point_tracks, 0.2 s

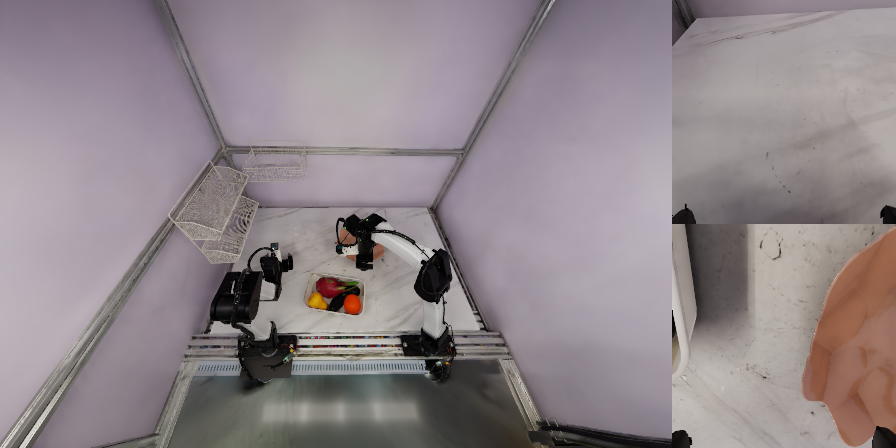R 118 151 856, 4 59 81, 7 -81 59, 92. L -277 153 950, -14 -41 90, 99 -2 15, 93. Camera 890, 2 -64 -77
0: (365.4, 244.9, 0.760)
1: (363.3, 271.0, 0.823)
2: (362.9, 247.6, 0.889)
10: (275.3, 271.5, 0.843)
11: (290.6, 255.3, 0.959)
12: (266.5, 256.3, 0.942)

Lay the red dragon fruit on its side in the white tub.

0: (372.1, 240.5, 0.759)
1: (369.1, 267.2, 0.821)
2: (367.7, 244.0, 0.888)
10: (275.3, 271.5, 0.842)
11: (290.6, 255.2, 0.959)
12: (266.5, 256.3, 0.942)
